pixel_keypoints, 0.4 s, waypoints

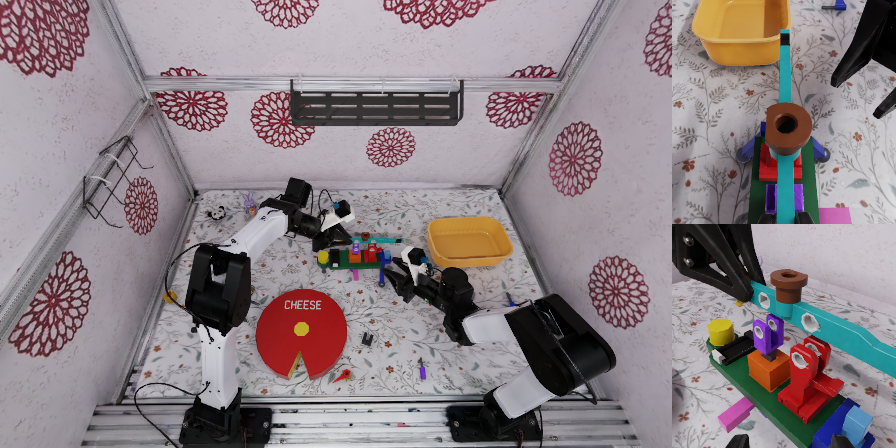R 148 114 882, -71 -42 56, 69 -56 46, 39. L 29 43 898, 86 31 41, 3 76 -65, 8. Camera 885, 0 -64 -77

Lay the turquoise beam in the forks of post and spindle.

R594600501547576499563553503 L471507510511530513510522507
